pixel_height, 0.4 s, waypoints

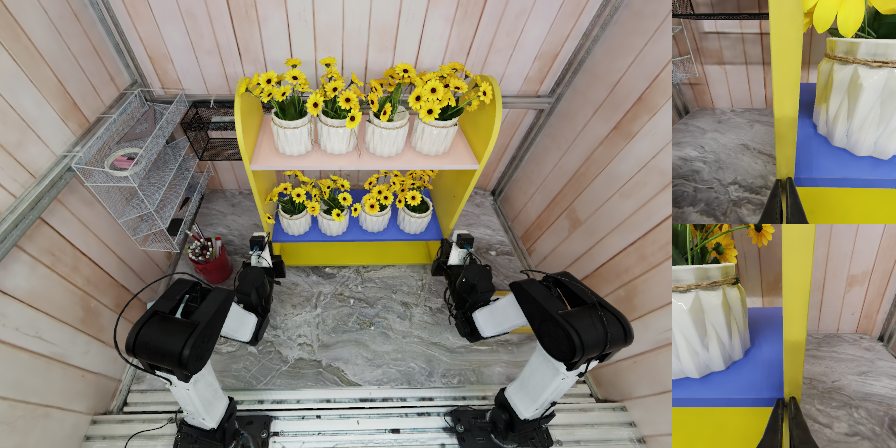R 307 664 476, -2 7 100, 100 1 2, 5. L -187 666 468, -3 8 100, 100 -1 3, 4. Camera 802, 0 77 64, 100 0 0

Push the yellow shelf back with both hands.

R444242135499500498499 L269245135499502502499
